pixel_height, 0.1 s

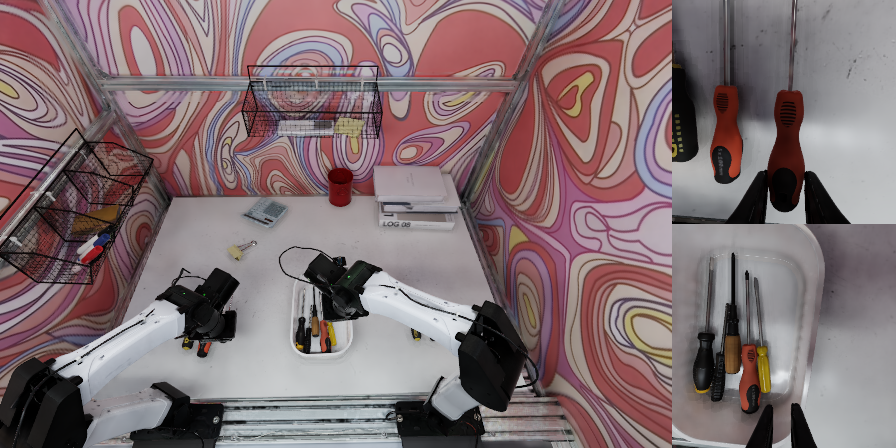R 19 756 344, -5 97 25, 99 2 12, 12. L -289 813 309, -6 98 18, 100 5 8, 24. Camera 883, 0 77 64, 100 0 0

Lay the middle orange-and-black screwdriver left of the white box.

R322315127500508498499 L224331044509508496476
